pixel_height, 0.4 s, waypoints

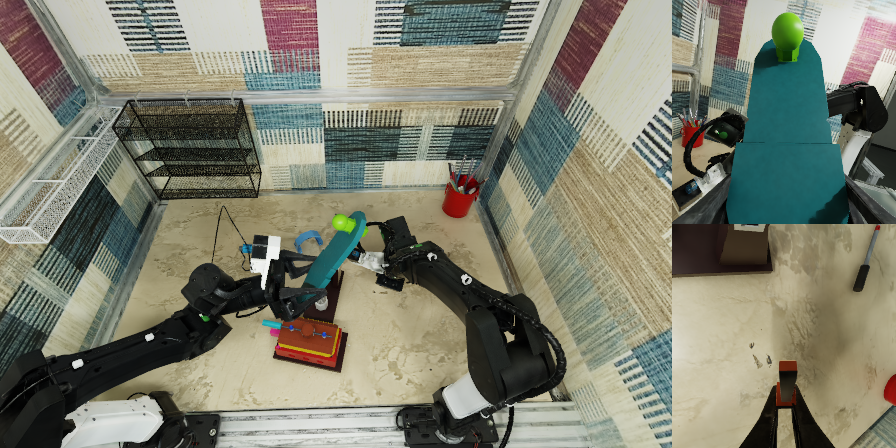R 118 776 469, -14 90 42, 32 -36 88, 11. L -42 540 317, 97 -18 15, 10 -26 -96, 78. Camera 881, -1 77 63, 100 2 0

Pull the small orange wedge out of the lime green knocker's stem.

R405296065451502455489 L318277341500500500459
